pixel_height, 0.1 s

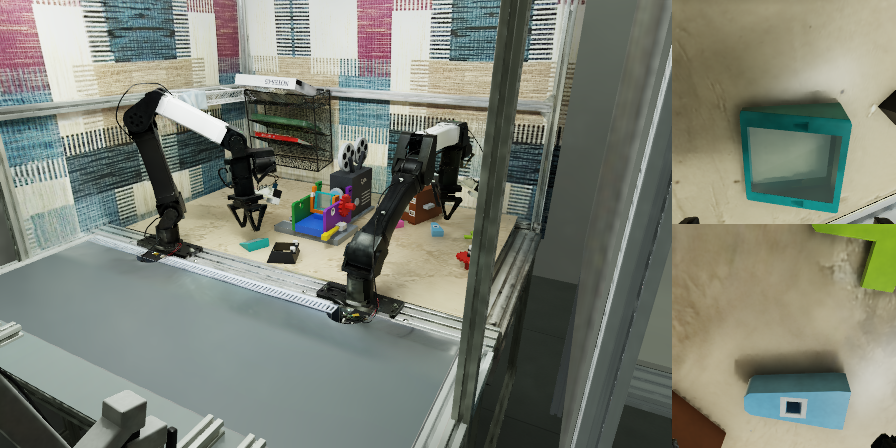R 333 498 1362, -2 100 6, 3 6 -100, 93. L -250 512 1263, 11 99 -13, 61 -16 -78, 77. Camera 576, 0 37 93, 100 0 0

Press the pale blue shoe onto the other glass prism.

R444214062493503498501 L250225064500500500501
